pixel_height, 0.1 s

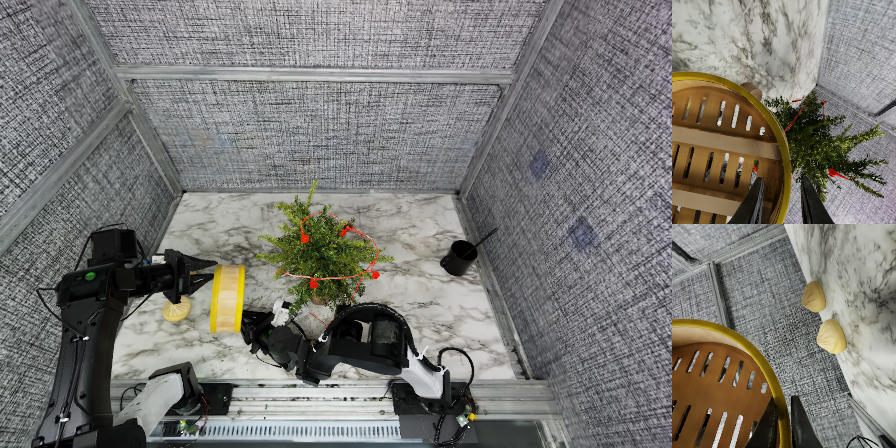R -244 750 312, -81 3 59, -19 93 -31, 9. L -282 593 353, 66 55 51, 13 -76 64, 28. Camera 860, 1 77 64, 100 -1 0

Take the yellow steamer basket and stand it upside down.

R240315111500500500491 L213268261502498502499
